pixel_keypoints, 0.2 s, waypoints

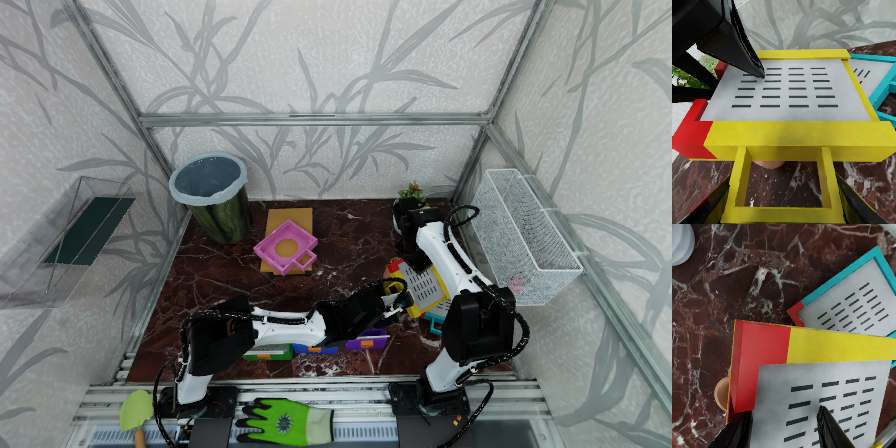R 234 117 834, 24 48 84, 57 64 -52, 45. L 160 203 803, 68 -23 70, 43 90 -13, 64. Camera 893, 0 -64 -77

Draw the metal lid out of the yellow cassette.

R586549488577563487591584493 L530633500562620502550587498
